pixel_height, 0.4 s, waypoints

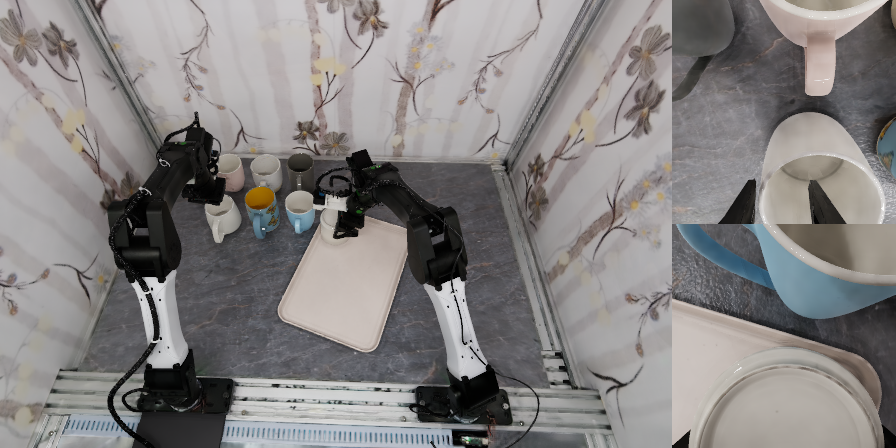R 3 866 596, -50 87 4, 6 -1 100, 84. L -352 823 640, -9 97 22, 99 10 -5, 36. Camera 921, 0 83 56, 100 0 0

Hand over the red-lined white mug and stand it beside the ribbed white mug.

R339218091502501505460 L240172177558501462501
